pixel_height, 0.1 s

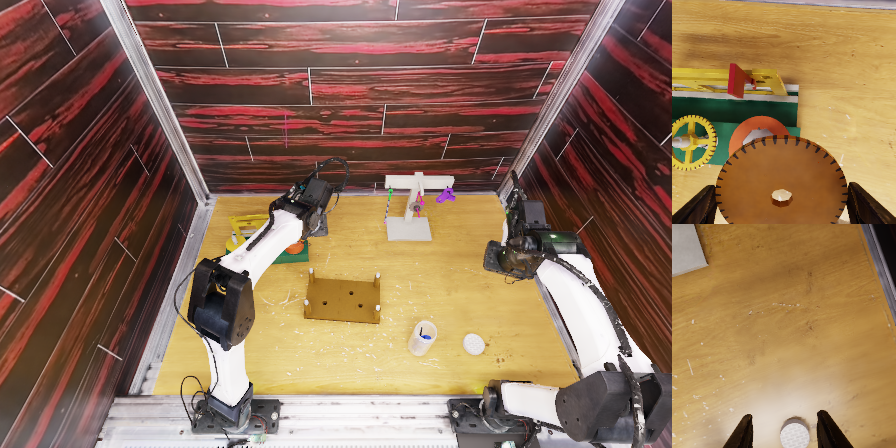R 394 671 416, 13 90 41, 95 1 -32, 40. L -102 708 568, -18 81 56, 98 11 17, 77. Camera 885, -1 77 63, 100 1 0

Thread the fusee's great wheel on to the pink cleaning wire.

R497264214500500500501 L314222194518503504460
